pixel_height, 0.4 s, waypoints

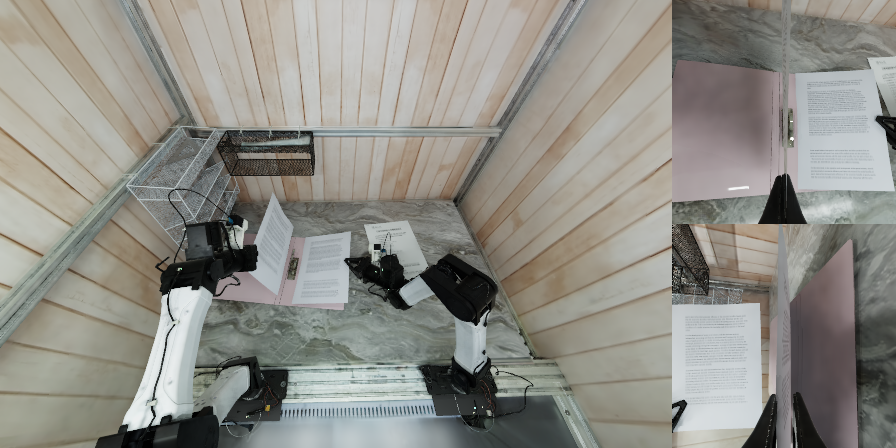R 46 736 420, -79 22 57, 26 97 -2, 11. L -241 562 347, 21 73 65, 97 -22 -7, 0. Camera 802, 0 77 63, 100 0 0

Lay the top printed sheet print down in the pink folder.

R346263058497500474512 L255254240500500500499
